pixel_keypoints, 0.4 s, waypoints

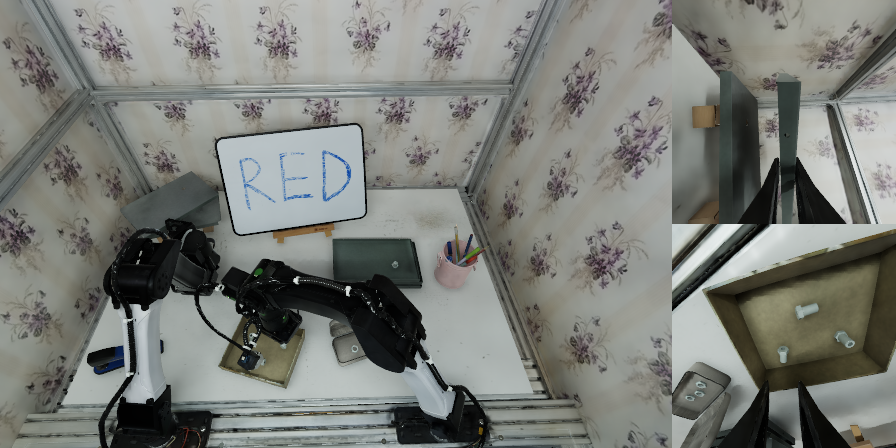R -131 263 810, 0 64 77, -87 -37 31, 26. L -474 0 977, -75 -55 38, 7 -63 -78, 12. Camera 863, 0 -65 -76

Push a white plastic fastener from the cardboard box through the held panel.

R436641528449678527436667523 L360536500335496505337503495
